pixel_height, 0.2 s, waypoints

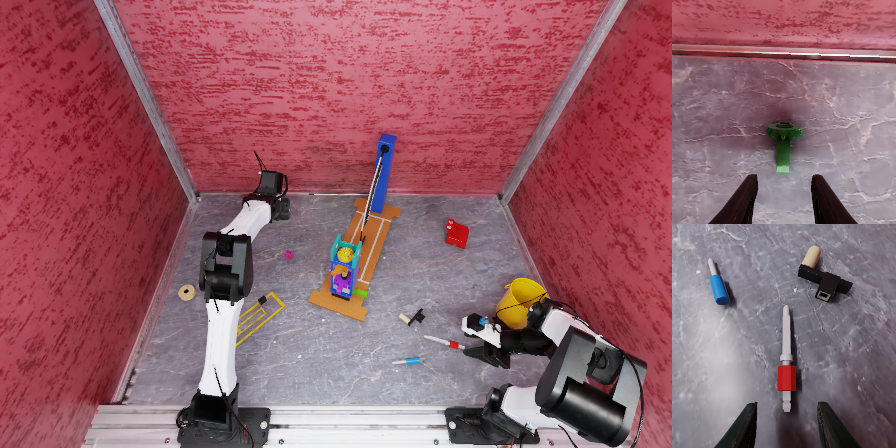R 354 847 304, -62 75 23, 32 -2 95, 41. L -194 829 744, -6 78 62, 100 3 6, 38. Camera 893, 1 77 64, 100 -1 0

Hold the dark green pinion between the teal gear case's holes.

R470344046500500500499 L276211060500501498499
